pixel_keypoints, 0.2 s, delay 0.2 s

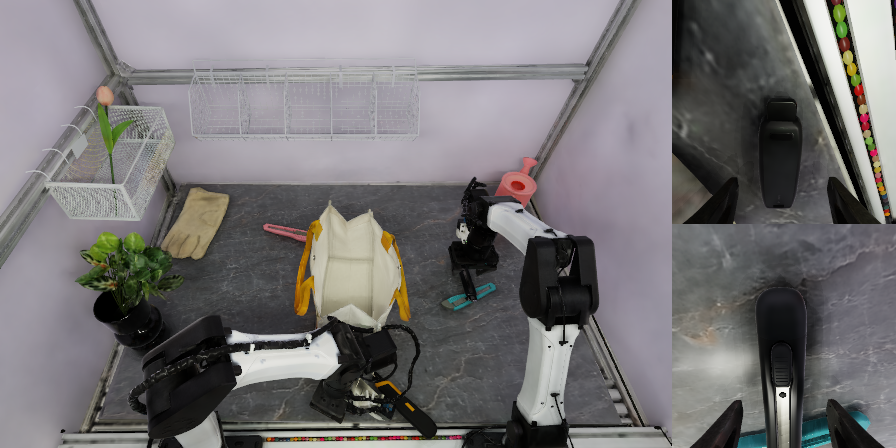R 342 124 981, 1 65 76, 100 -1 -1, 60. L 1 363 784, -4 65 76, -44 67 -59, 64. Camera 866, 0 -63 -77

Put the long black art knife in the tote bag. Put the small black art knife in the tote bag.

R640535514614575513640575514 L503732520493785524510733515
